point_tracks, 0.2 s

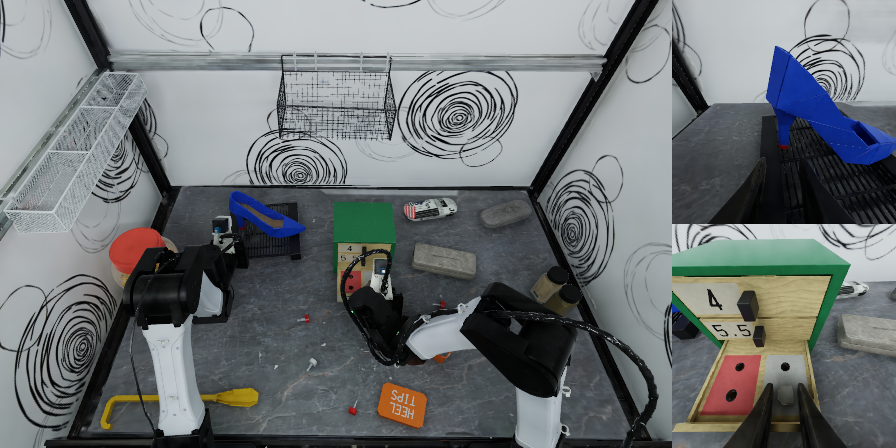R 96 149 923, 1 -42 91, 100 2 0, 26. L -267 30 1007, 4 -65 76, 100 4 -2, 35. Camera 861, 1 -64 -76
0: (380.8, 317.2, 0.814)
1: (366.3, 285.3, 0.923)
2: (385.5, 285.7, 0.923)
10: (222.6, 268.8, 0.916)
11: (245.1, 235.7, 1.007)
12: (224.3, 234.9, 1.008)

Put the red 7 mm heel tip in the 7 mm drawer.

0: (381.5, 317.5, 0.812)
1: (367.5, 285.5, 0.921)
2: (386.9, 286.0, 0.920)
10: (222.9, 278.0, 0.895)
11: (248.2, 250.3, 0.997)
12: (227.1, 248.0, 0.998)
